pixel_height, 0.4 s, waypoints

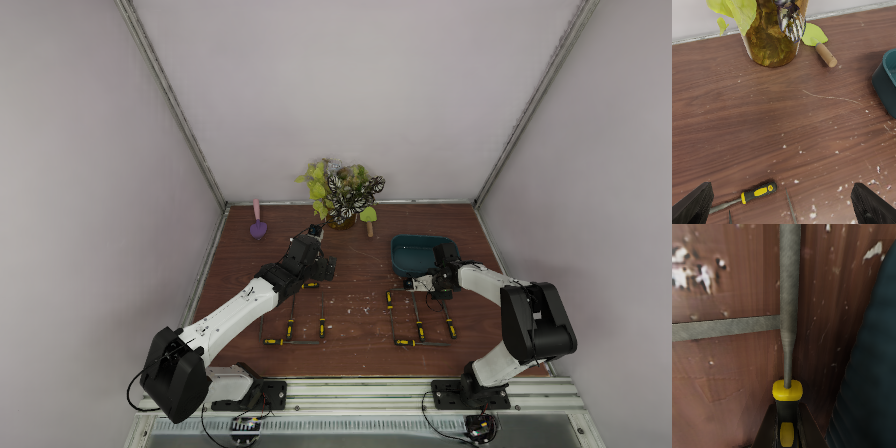R 317 879 446, -3 96 28, -1 -28 96, 14. L -69 706 461, 23 67 70, 95 -1 -30, 93. Camera 897, -1 76 65, 100 2 0

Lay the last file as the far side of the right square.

R429285024505499501486 L318258191499499501500
